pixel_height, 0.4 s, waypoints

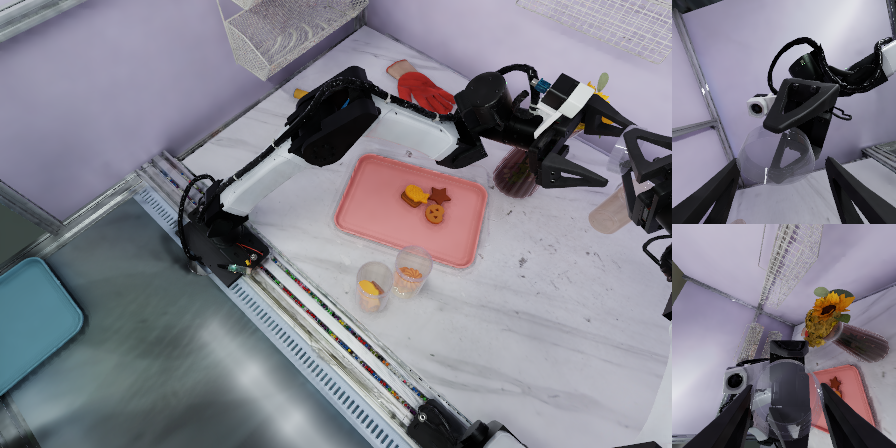R 382 387 303, -18 16 97, 48 88 -5, 66. L 370 403 314, 64 -34 -69, -63 28 -72, 83. Camera 716, -2 88 47, 100 2 0

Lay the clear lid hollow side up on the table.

R636166317495500497488 L582124343500500497501
